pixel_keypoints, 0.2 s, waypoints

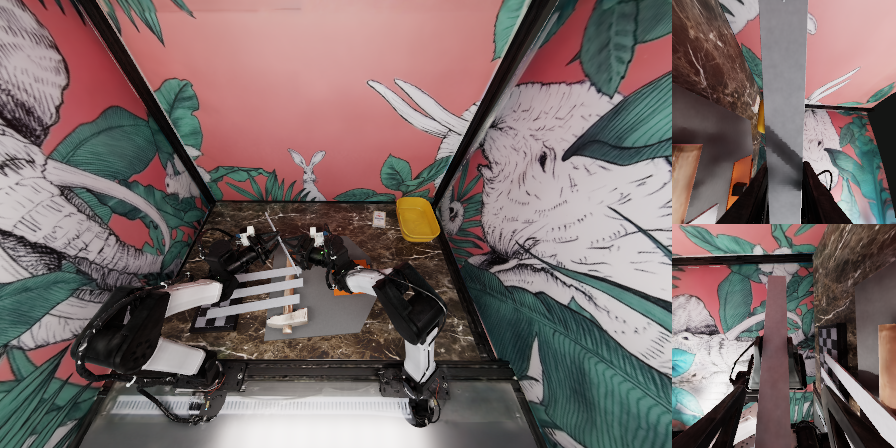R -161 81 719, -94 -23 25, 3 68 73, 70. L -203 48 741, 72 -50 48, 2 -69 -73, 30. Camera 796, 1 -64 -77

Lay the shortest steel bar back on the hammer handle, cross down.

R482546491447517486452541490 L411548496441516509442520480
